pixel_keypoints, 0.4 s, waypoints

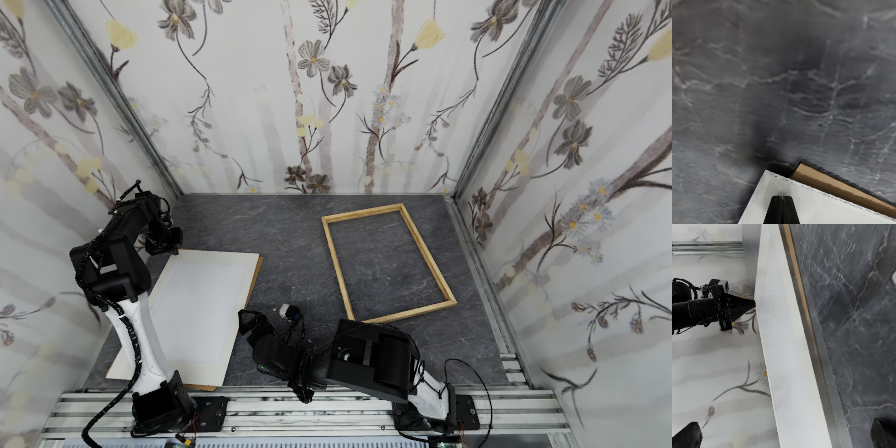R -237 276 744, -70 -32 64, 21 77 61, 93. L -555 96 930, -4 56 83, 93 -27 23, 0. Camera 803, 1 -64 -77

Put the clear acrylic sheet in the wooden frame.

R432680518401624517418657515 L324516505345543502339545502
